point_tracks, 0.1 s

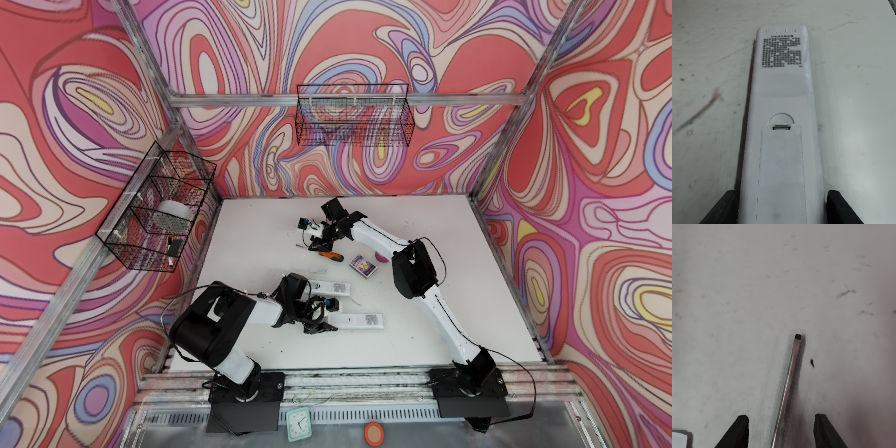R -89 74 1029, -67 37 65, 15 -79 60, 35. L -8 304 875, 80 37 47, 0 78 -62, 49. Camera 891, -1 -64 -77
0: (333.4, 232.6, 0.952)
1: (310.7, 250.0, 1.013)
2: (313.6, 237.7, 1.046)
10: (300.8, 311.7, 0.819)
11: (333.4, 331.2, 0.854)
12: (333.5, 309.3, 0.897)

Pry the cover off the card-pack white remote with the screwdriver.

0: (333.2, 238.3, 0.975)
1: (311.5, 256.3, 1.034)
2: (314.0, 244.6, 1.068)
10: (300.3, 312.9, 0.820)
11: (332.5, 326.0, 0.868)
12: (332.5, 317.1, 0.886)
